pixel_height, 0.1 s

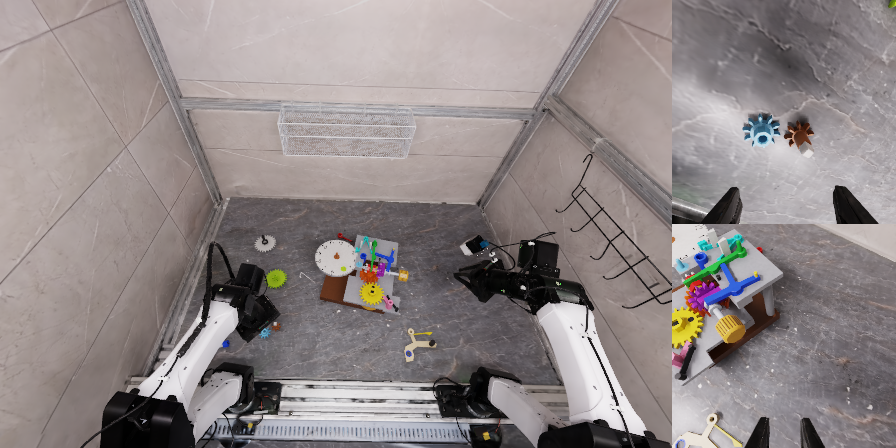R 352 626 373, -44 67 59, 80 -1 60, 20. L -179 767 289, 12 98 16, 74 -20 65, 57. Camera 849, 2 76 65, 100 -3 0

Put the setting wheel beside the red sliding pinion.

R461274222500500500499 L265325075500503500501
